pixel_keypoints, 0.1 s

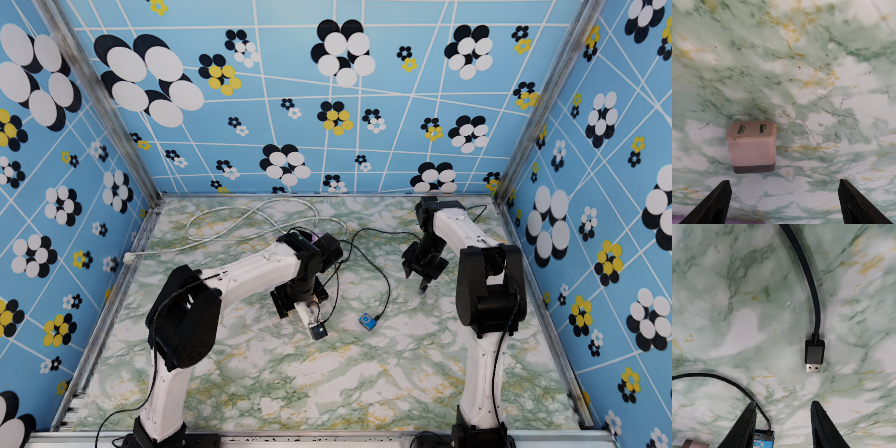R 211 145 971, -12 69 71, 77 52 -37, 37. L -93 204 907, -13 58 80, -88 31 -37, 76. Camera 893, -1 -64 -77

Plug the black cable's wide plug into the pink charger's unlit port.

R599536514579570516599587514 L469585500452625511487601502
